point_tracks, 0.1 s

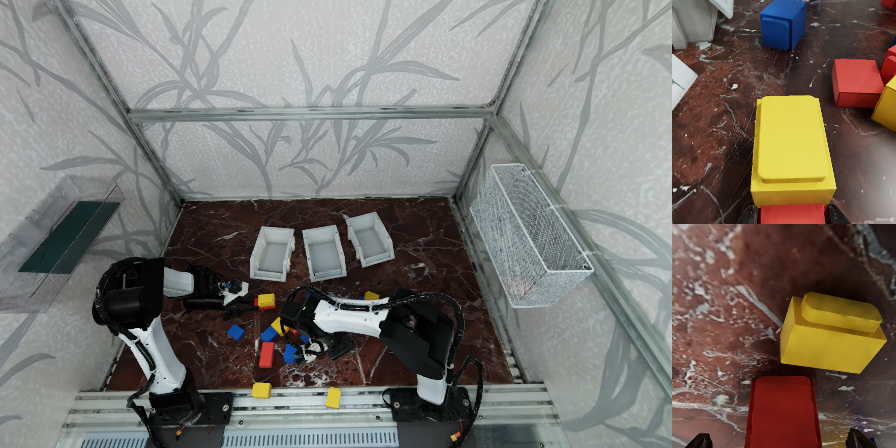R 16 325 823, 29 49 82, -46 -68 57, 62. L -255 249 918, 91 17 37, 12 77 -63, 31. Camera 886, -1 -63 -78
0: (328.1, 331.2, 0.724)
1: (348.7, 352.7, 0.799)
2: (334.9, 326.3, 0.846)
10: (214.5, 300.5, 0.873)
11: (254.6, 310.8, 0.902)
12: (255.6, 295.6, 0.934)

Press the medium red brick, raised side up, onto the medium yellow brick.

0: (328.4, 331.1, 0.723)
1: (349.1, 352.0, 0.799)
2: (335.1, 325.8, 0.845)
10: (214.5, 300.5, 0.873)
11: (254.9, 306.1, 0.912)
12: (255.3, 300.1, 0.924)
